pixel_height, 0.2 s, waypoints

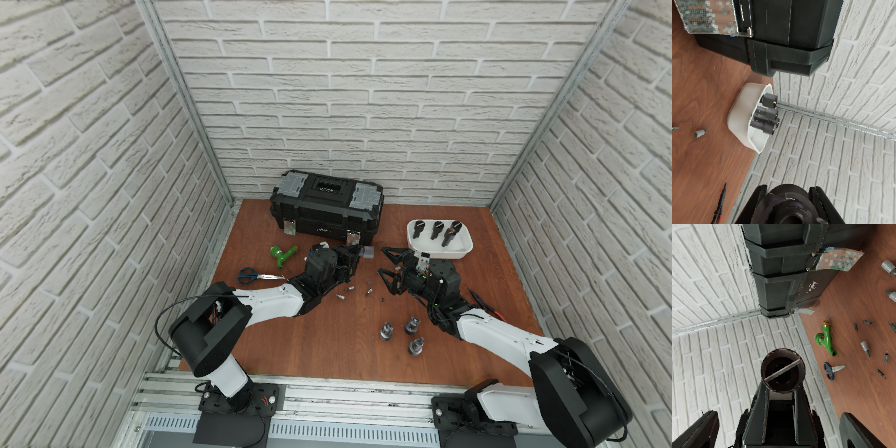R 136 672 421, -68 21 71, -2 95 -30, 80. L 61 687 466, 62 25 74, 3 -95 31, 24. Camera 870, -1 77 64, 100 1 0

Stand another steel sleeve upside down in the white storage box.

R384261198500500500501 L357251187501500500476
